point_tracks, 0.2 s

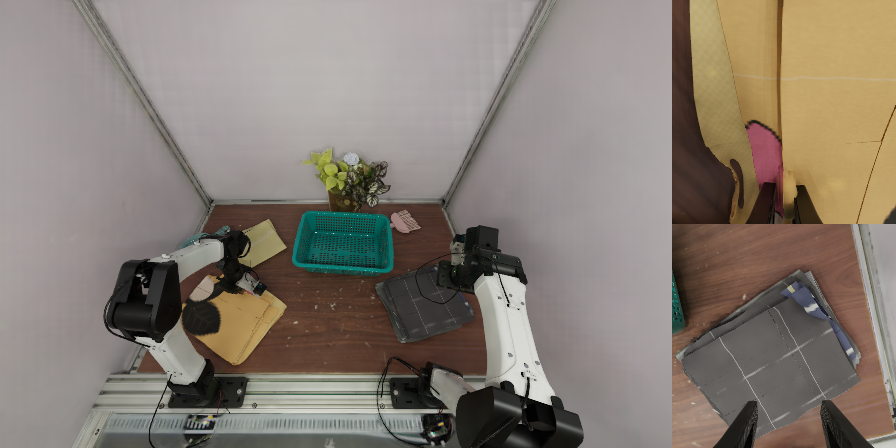R 328 163 667, 10 34 94, 97 19 -18, 45. L -339 240 823, -3 74 67, -39 61 -69, 9. Camera 798, -1 -65 -76
0: (466.1, 274.8, 0.555)
1: (436.8, 277.4, 0.673)
2: (460.3, 282.7, 0.661)
10: (232.5, 270.7, 0.742)
11: (239.0, 294.1, 0.813)
12: (244.4, 287.6, 0.833)

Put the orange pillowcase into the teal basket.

0: (466.1, 274.8, 0.555)
1: (436.7, 277.3, 0.673)
2: (460.5, 282.7, 0.661)
10: (233.3, 272.1, 0.743)
11: (240.2, 294.6, 0.816)
12: (243.9, 290.0, 0.830)
